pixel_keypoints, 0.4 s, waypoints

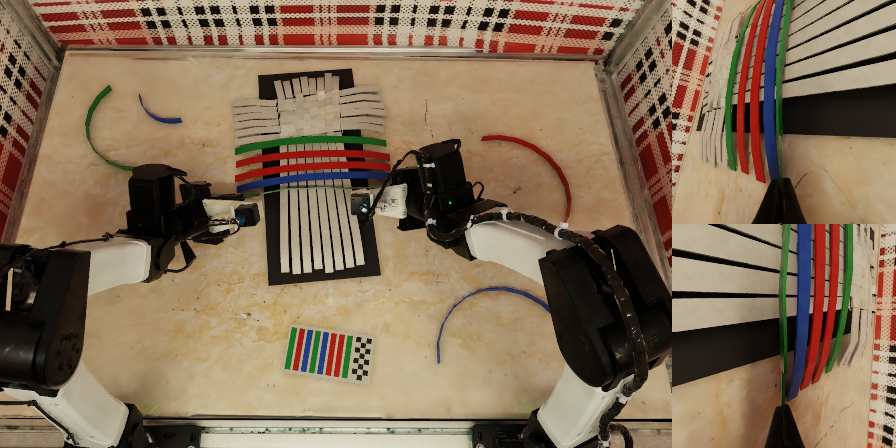R 99 -63 923, -40 -26 88, -1 -96 -29, 1. L -175 -44 913, 55 -33 77, 14 94 30, 1. Camera 859, 1 -40 -92

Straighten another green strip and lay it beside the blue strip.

R592469499555453499555440500 L349496499403470498401458500
